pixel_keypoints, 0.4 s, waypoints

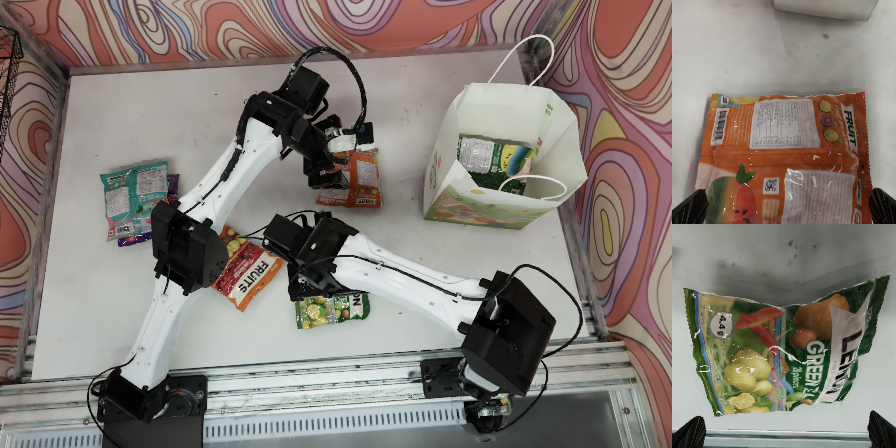R -9 113 805, 1 33 94, 99 -11 2, 93. L 13 -124 890, 56 26 78, 2 94 -33, 93. Camera 890, 0 -31 -95

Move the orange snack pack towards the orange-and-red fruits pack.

R494577556465601548525591548 L481387538515459534513383535
